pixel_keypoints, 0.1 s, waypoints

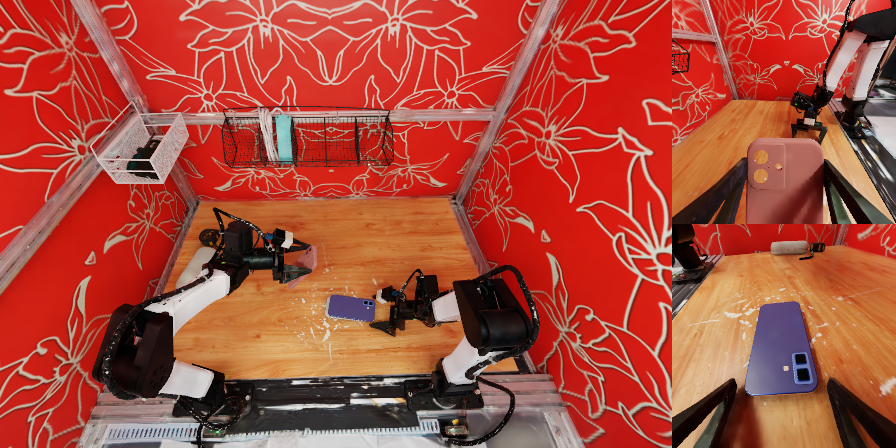R 125 276 880, -88 16 44, 19 -74 65, 93. L -81 94 756, 99 2 17, 9 78 -62, 74. Camera 866, 0 -65 -76

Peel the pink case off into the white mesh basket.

R590626475549656471552601479 L403534448452532486448508450
